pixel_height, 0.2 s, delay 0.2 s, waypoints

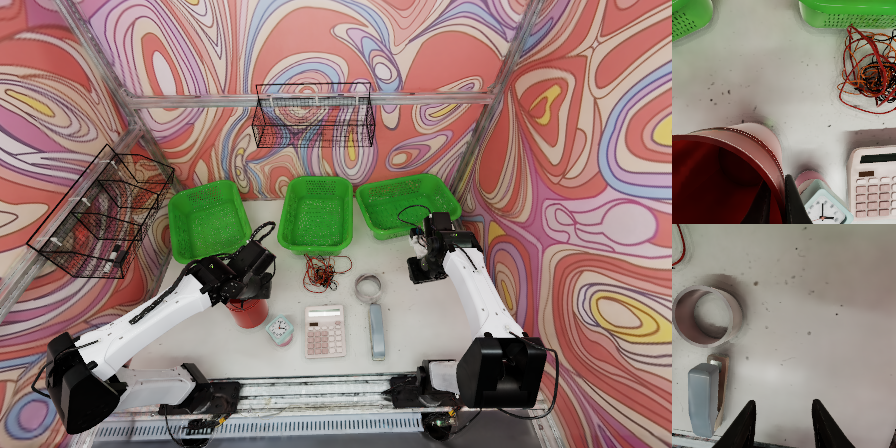R 230 713 393, -6 97 24, 98 1 19, 40. L -225 708 361, -1 90 44, 100 2 -2, 9. Camera 881, -1 77 64, 100 1 0

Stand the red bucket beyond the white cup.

R419275169500500499501 L279272185508504499491
